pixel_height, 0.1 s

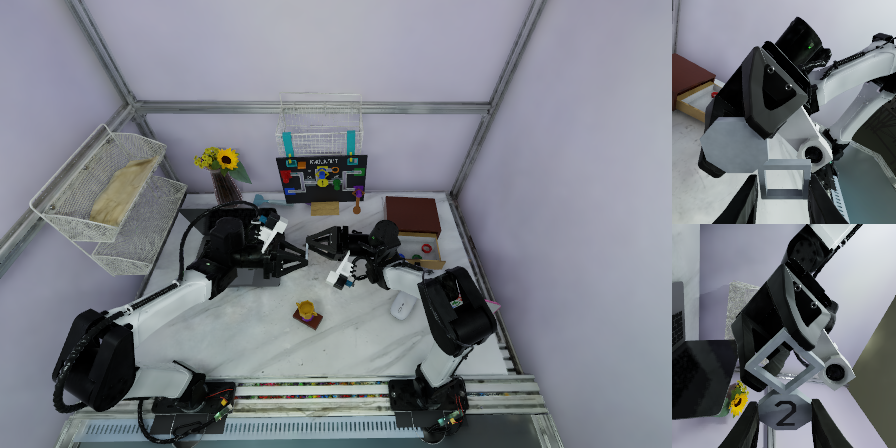R -59 606 429, -99 -11 -3, 12 -96 -27, 35. L -79 619 389, 99 11 2, 7 -48 -87, 31. Camera 881, 1 78 63, 100 -1 0

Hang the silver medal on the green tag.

R311243274500500500465 L302259261500500500510
